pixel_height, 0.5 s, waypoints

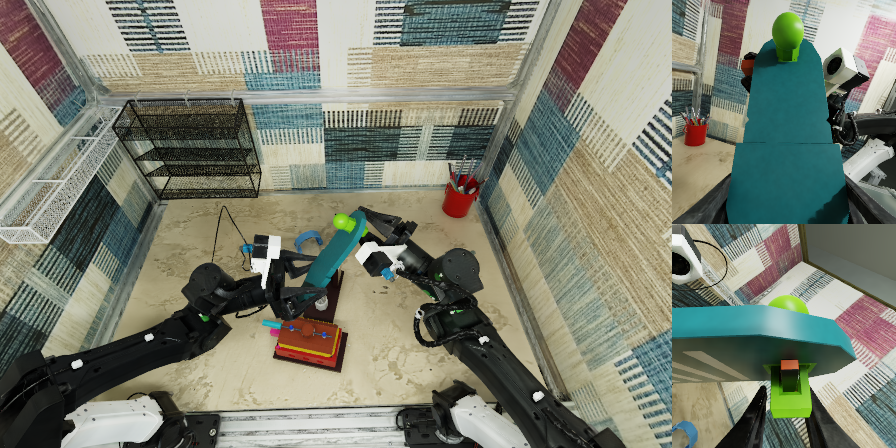R 36 465 392, -76 -30 58, 54 -78 31, 31. L -42 541 319, 97 -17 16, 11 -27 -96, 78. Camera 881, -1 77 63, 100 2 0

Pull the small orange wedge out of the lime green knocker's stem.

R360218417503502499469 L318276339500500500459
